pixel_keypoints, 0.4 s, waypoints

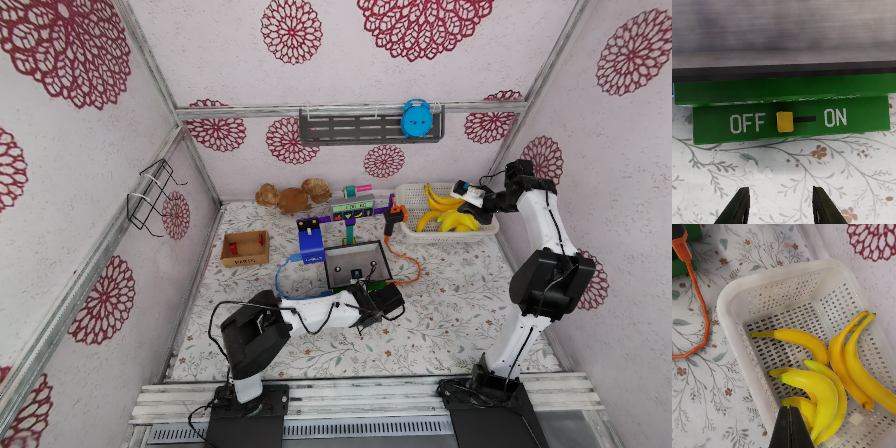R 401 -46 881, -42 12 90, 40 -86 30, 0. L 74 260 840, 3 24 97, 99 -13 0, 42. Camera 881, -2 -64 -77

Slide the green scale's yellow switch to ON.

R655470611633484611635477607 L524625511529613516506619508
